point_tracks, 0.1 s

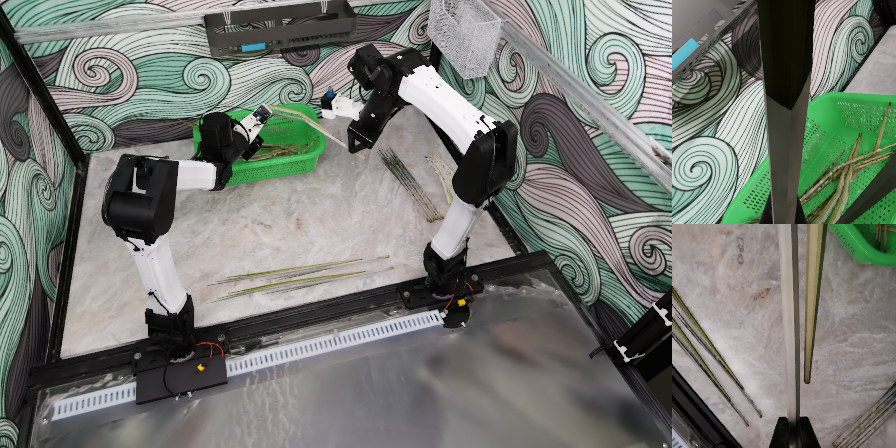R 41 -175 1032, -36 49 79, 41 -68 61, 6. L -210 -256 1148, 29 -62 73, 71 65 27, 2. Camera 929, 0 -66 -75
0: (376.5, 111.6, 0.937)
1: (351.7, 151.0, 1.024)
2: (356.0, 144.4, 1.040)
10: (231.8, 146.7, 1.061)
11: (256.7, 126.5, 1.152)
12: (250.1, 120.3, 1.145)

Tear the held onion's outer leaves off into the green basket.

0: (379.1, 115.6, 0.951)
1: (355.2, 153.8, 1.040)
2: (359.1, 147.9, 1.054)
10: (229.9, 133.9, 1.052)
11: (252.7, 113.6, 1.143)
12: (247.7, 107.1, 1.134)
